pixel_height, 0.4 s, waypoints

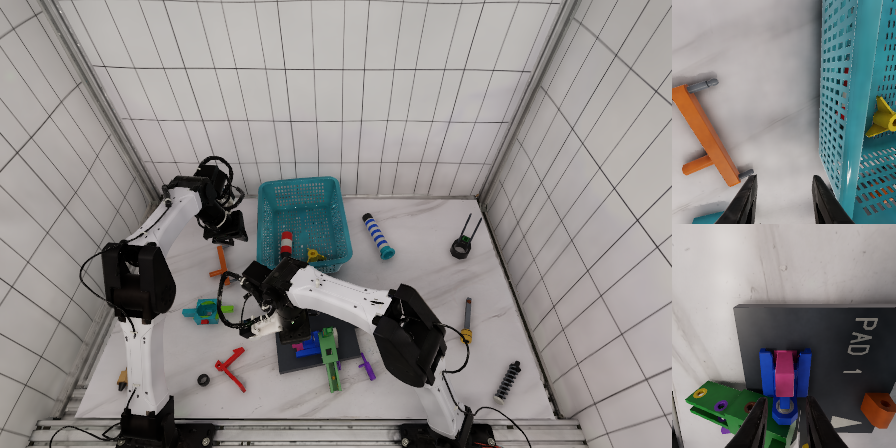R -93 788 330, -1 100 0, -21 0 98, 28. L -273 770 596, 26 95 15, 96 -27 7, 37. Camera 886, 0 76 65, 100 0 0

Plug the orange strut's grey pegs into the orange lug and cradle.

R296334096500500499501 L226249081485479518501
